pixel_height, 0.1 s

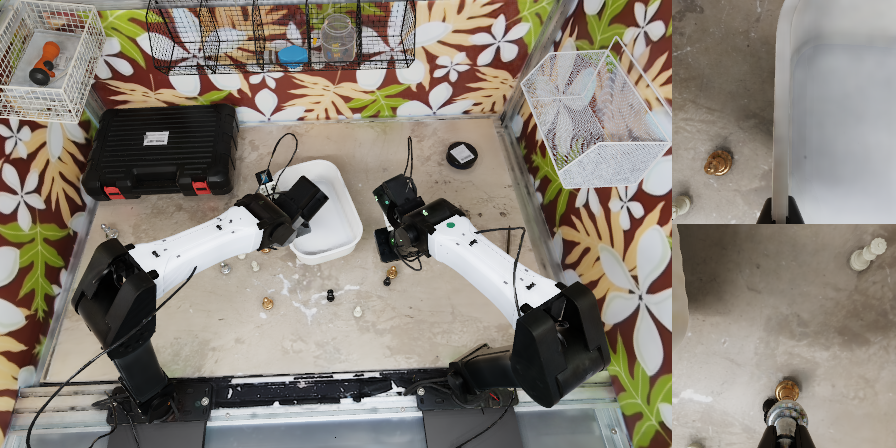R 116 780 390, -8 94 32, 97 -1 24, 12. L -122 779 448, -11 83 55, 94 -10 34, 6. Camera 899, -1 87 50, 100 1 0

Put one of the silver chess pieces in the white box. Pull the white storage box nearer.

R394247119500500500488 L285230089499500501494
